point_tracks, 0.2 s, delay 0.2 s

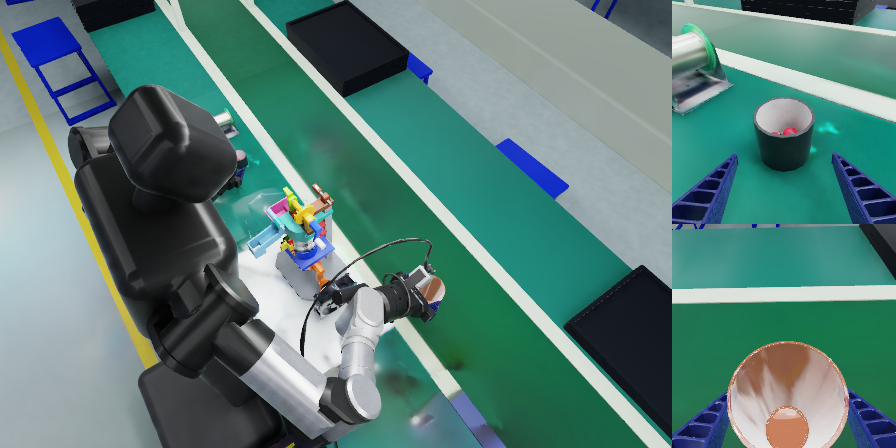R 253 179 1187, 73 -13 67, 55 71 -45, 79. L -361 -206 1548, 38 -62 69, 92 33 -21, 75. Camera 1228, 0 -53 -84
0: (401.5, 301.1, 1.107)
1: (417.8, 276.0, 1.210)
2: (441.3, 304.4, 1.165)
10: (214.5, 184.6, 1.465)
11: (245.6, 169.7, 1.538)
12: (222.1, 161.6, 1.557)

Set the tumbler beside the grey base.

0: (402.0, 297.9, 1.087)
1: (420.4, 274.9, 1.187)
2: (440.5, 299.0, 1.149)
10: (214.4, 184.6, 1.465)
11: (245.6, 169.7, 1.538)
12: (222.0, 161.6, 1.557)
